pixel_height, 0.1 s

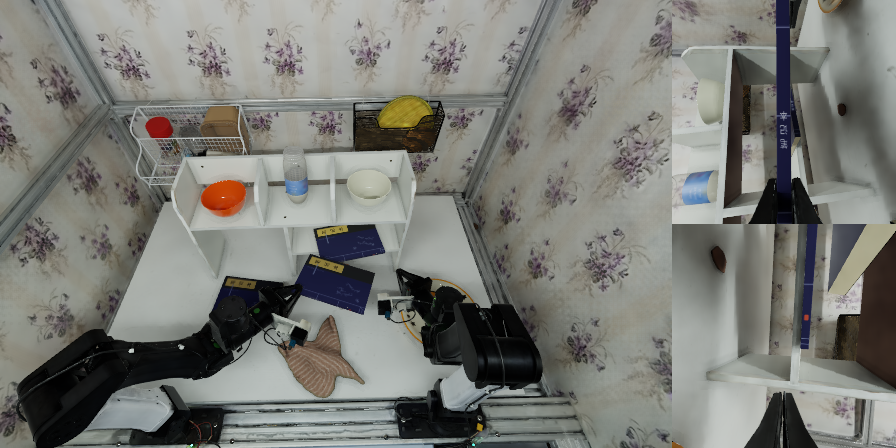R 172 762 483, -42 14 90, -5 -99 13, 0. L -99 713 403, 72 14 68, -9 99 -10, 8. Camera 876, 0 75 66, 100 1 0

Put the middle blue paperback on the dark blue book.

R400273114 L283290187500504495492
